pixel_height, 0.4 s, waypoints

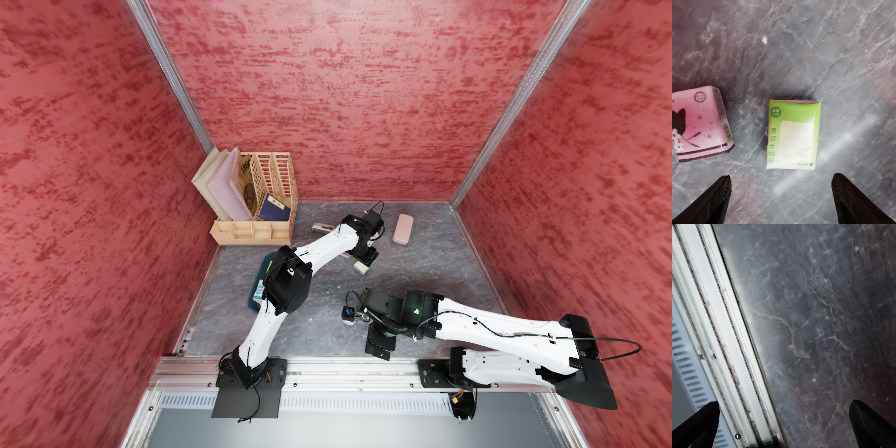R 112 666 142, -22 97 5, 25 1 97, 89. L 105 712 417, 18 96 20, 77 -1 -64, 70. Camera 797, 1 77 63, 100 -1 0

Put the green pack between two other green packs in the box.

R373332131500500500501 L363258074498502503501
